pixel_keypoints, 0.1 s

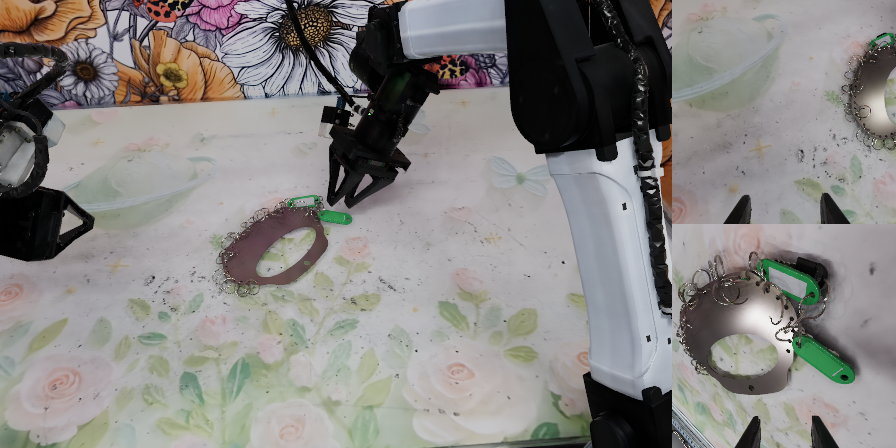R 10 -37 675, -44 77 46, 78 8 62, 29. L -292 -5 523, 22 3 98, 96 19 -22, 40. Camera 512, -2 -71 -71

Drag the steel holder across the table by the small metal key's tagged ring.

R557325474498437472528445478 L133486500253501501211487499
